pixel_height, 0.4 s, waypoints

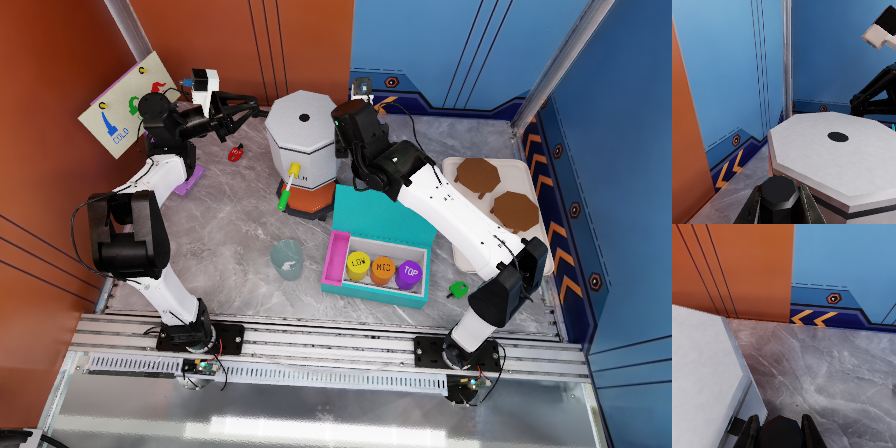R 55 581 538, -5 47 88, 100 0 6, 24. L -174 578 593, 93 -9 35, 36 2 -93, 23. Camera 913, 2 89 46, 100 -2 0

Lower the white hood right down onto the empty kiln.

R354142288498501501476 L253121291498501501477
